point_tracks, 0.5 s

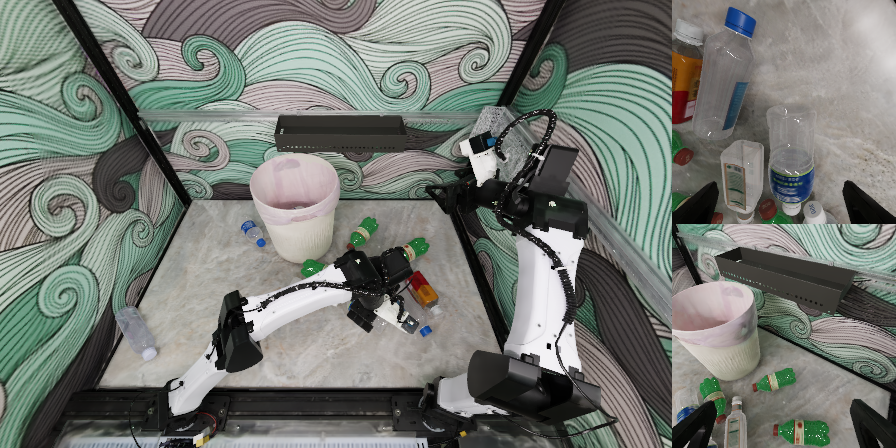R 246 -96 584, -53 -36 76, 82 -43 37, 94. L 110 224 692, 27 54 80, -62 73 -29, 93. Camera 801, 0 -65 -76
0: (499.8, 196.4, 0.492)
1: (427.8, 191.1, 0.563)
2: (462.0, 172.1, 0.605)
10: (370.2, 293.7, 0.596)
11: (365.1, 326.1, 0.676)
12: (389.3, 291.1, 0.708)

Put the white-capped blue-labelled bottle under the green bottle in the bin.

0: (499.6, 196.4, 0.492)
1: (427.7, 191.1, 0.563)
2: (461.8, 172.2, 0.605)
10: (378.4, 308.2, 0.640)
11: (364.3, 330.6, 0.732)
12: (386.3, 297.1, 0.765)
